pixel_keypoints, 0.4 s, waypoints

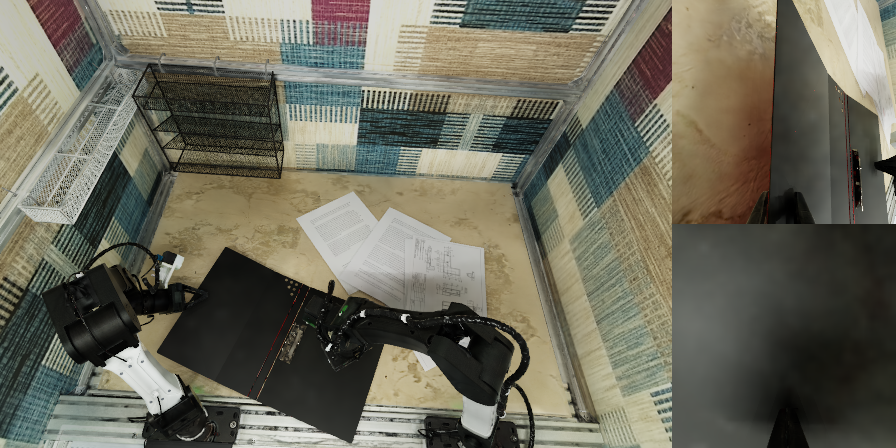R 22 319 938, -3 56 83, 87 -39 30, 0. L -341 180 974, 74 1 67, 65 -23 -72, 14. Camera 967, 3 -57 -82

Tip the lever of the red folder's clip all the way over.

R512675503506702502513696502 L318619523369604522364605517
